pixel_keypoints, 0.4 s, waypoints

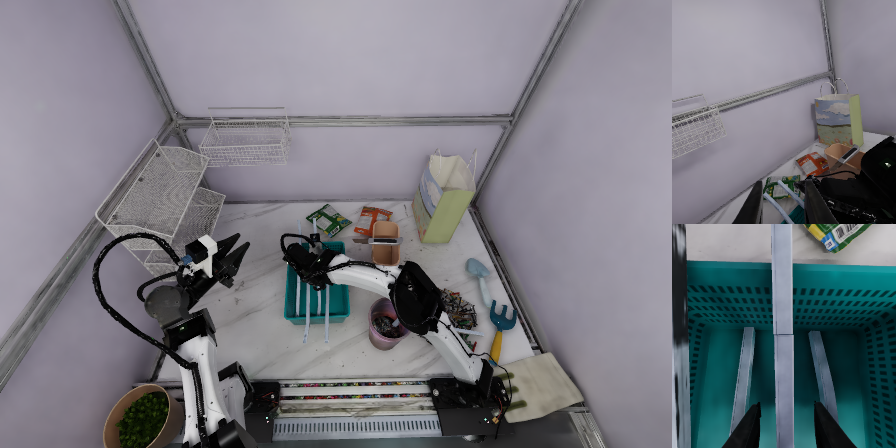R -61 149 940, -4 5 100, 100 -8 4, 37. L -218 41 627, 63 -69 35, 77 60 -22, 24. Camera 877, 0 -65 -76

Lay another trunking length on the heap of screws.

R481571496472565496491563497 L362586501413537499397516501
